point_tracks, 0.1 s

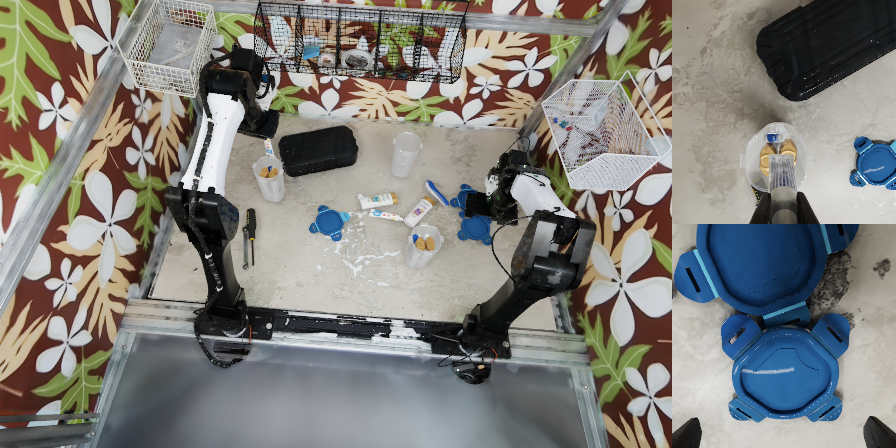R 421 -18 1005, 1 34 94, 98 18 -8, 93. L -179 -230 888, 9 11 99, 96 24 -11, 14. Camera 944, 2 -47 -88
0: (500.4, 201.1, 0.892)
1: (462.7, 214.2, 1.010)
2: (502.4, 221.4, 1.001)
10: (249.8, 113.5, 0.769)
11: (271.9, 134.8, 0.886)
12: (259.3, 131.9, 0.890)

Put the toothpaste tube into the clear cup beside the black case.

0: (500.0, 201.1, 0.894)
1: (462.4, 214.2, 1.011)
2: (502.6, 221.4, 1.002)
10: (249.8, 113.4, 0.769)
11: (271.3, 134.6, 0.886)
12: (259.9, 132.0, 0.890)
